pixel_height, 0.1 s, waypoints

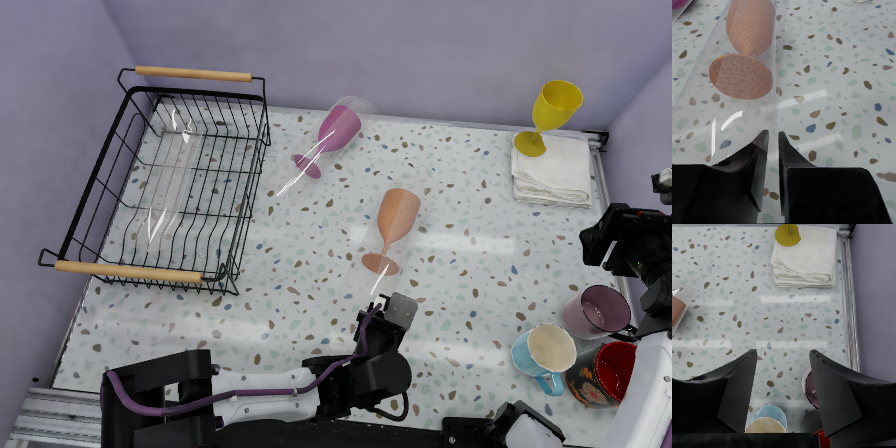R 416 605 280, 7 52 85, 100 1 -9, 56. L 92 777 213, 35 28 89, 93 3 -37, 10. Camera 867, 0 90 44, 100 0 0

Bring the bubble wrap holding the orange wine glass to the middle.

R605233262499499500501 L391328090500487499490
